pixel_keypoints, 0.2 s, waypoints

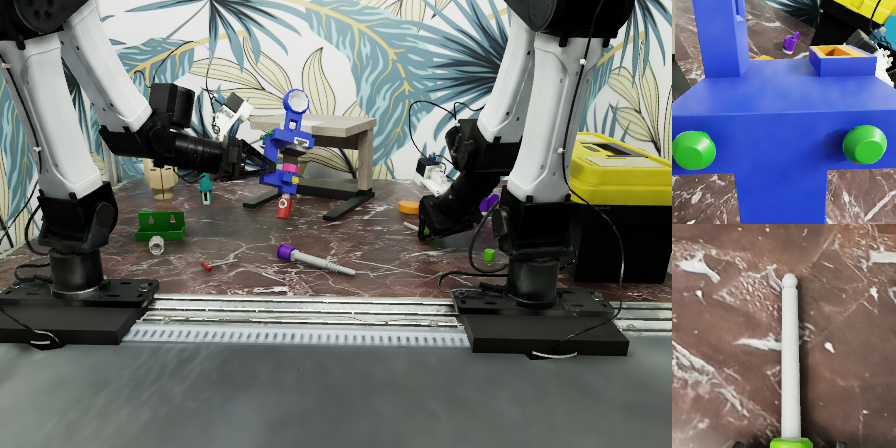R 177 18 998, -29 52 81, 90 -14 41, 39. L -123 -99 957, 89 14 44, 45 -5 -89, 26. Camera 354, 0 -95 -32

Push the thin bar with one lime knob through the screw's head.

R626462500591515509600513493 L364398500433416513429418489
